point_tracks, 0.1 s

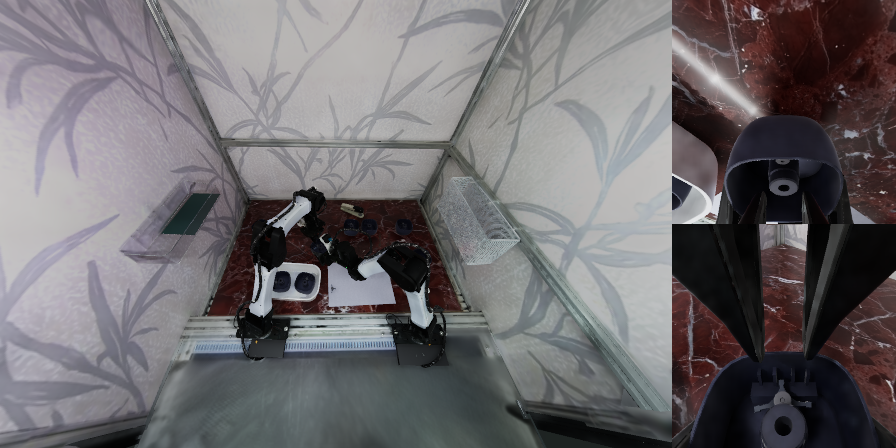R -70 116 916, -72 -29 63, 65 -58 49, 84. L -96 71 898, 8 70 71, 66 -57 49, 23. Camera 867, 2 -63 -78
0: (339.8, 257.6, 0.841)
1: (314.1, 254.8, 0.891)
2: (328.9, 241.1, 0.942)
10: (311.5, 220.8, 0.813)
11: (319.1, 236.1, 0.908)
12: (312.7, 241.5, 0.887)

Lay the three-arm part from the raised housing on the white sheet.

0: (339.8, 257.4, 0.838)
1: (314.5, 254.0, 0.889)
2: (328.4, 241.1, 0.937)
10: (311.5, 220.8, 0.813)
11: (319.0, 236.1, 0.908)
12: (312.8, 241.5, 0.887)
